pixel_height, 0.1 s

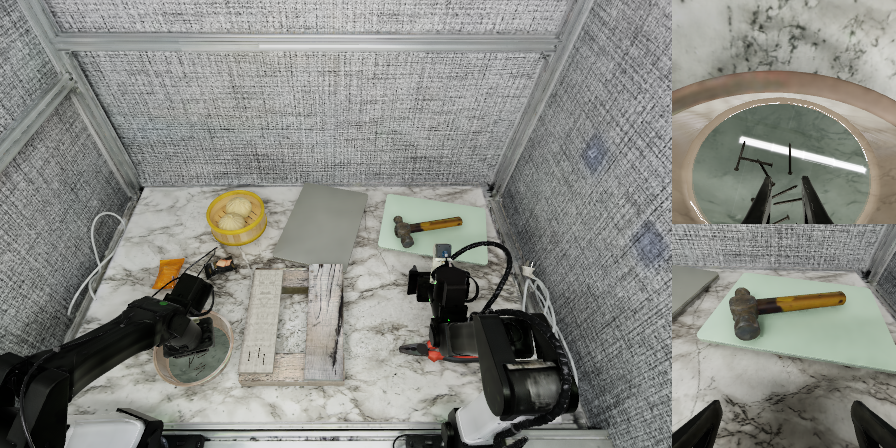R 242 798 517, 7 42 90, 100 -5 -6, 92. L -319 849 349, -6 98 20, 97 1 25, 18. Camera 872, 0 77 64, 100 0 0

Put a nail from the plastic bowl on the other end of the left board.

R434271074 L200337021510500501501
